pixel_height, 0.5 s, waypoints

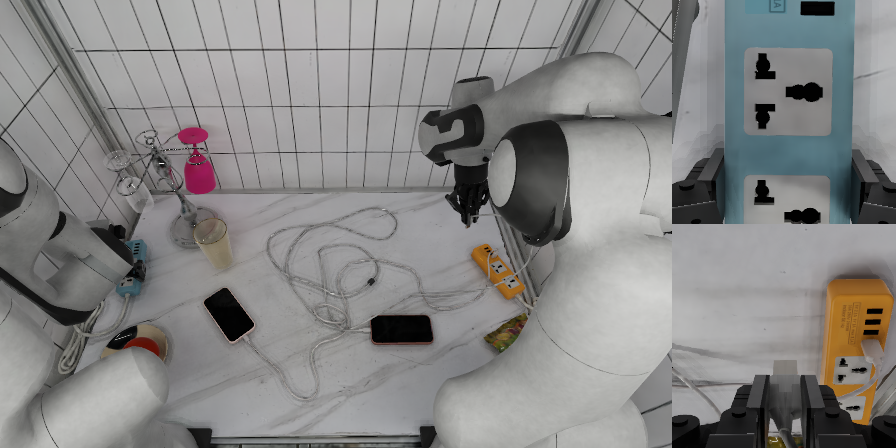R 327 724 612, 16 93 -32, 91 -2 40, 14. L -554 862 522, -4 97 24, 99 0 15, 47. Camera 892, -1 78 63, 100 1 0

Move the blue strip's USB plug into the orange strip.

R486226124500498502486 L132279022501499500460
